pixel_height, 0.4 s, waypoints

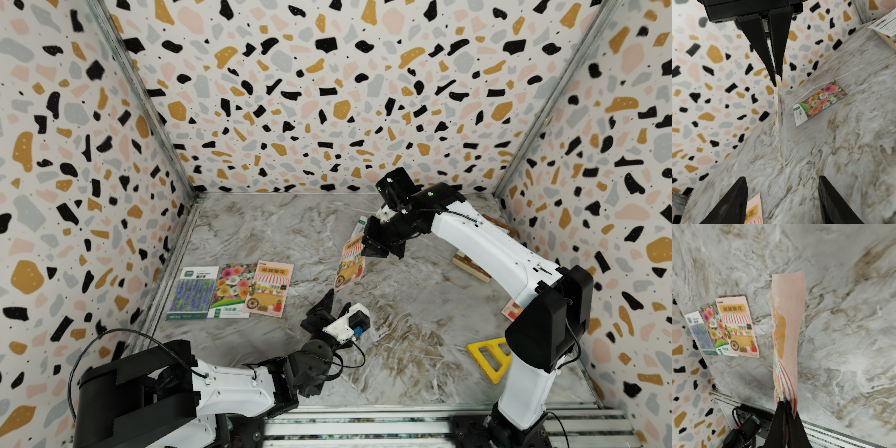R 80 593 407, -48 87 12, 84 49 -22, 3. L 16 627 295, 32 10 94, 73 61 -32, 49. Camera 795, 1 77 64, 100 -1 0

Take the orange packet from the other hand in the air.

R365252199499500500497 L345287161499501500496
